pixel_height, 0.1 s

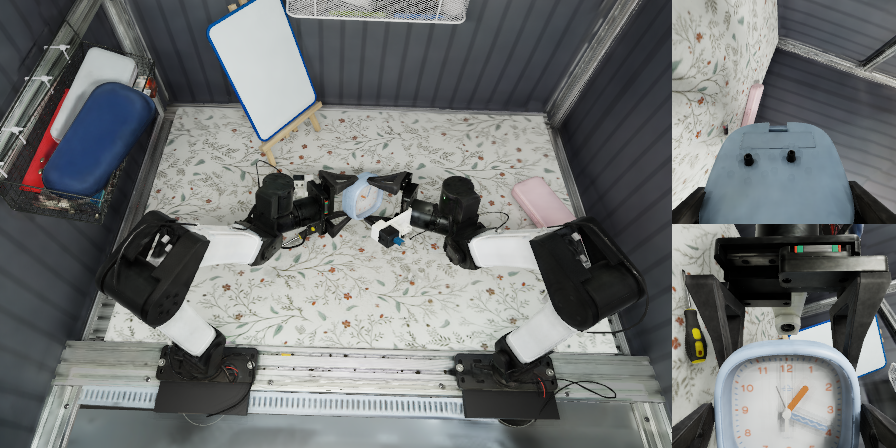R 83 719 480, -90 15 41, 1 -93 37, 91. L 37 722 489, 87 20 46, 4 -94 35, 88. Camera 885, 1 86 51, 100 -1 0

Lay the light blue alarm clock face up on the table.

R372201166500500500491 L350198163500500500464
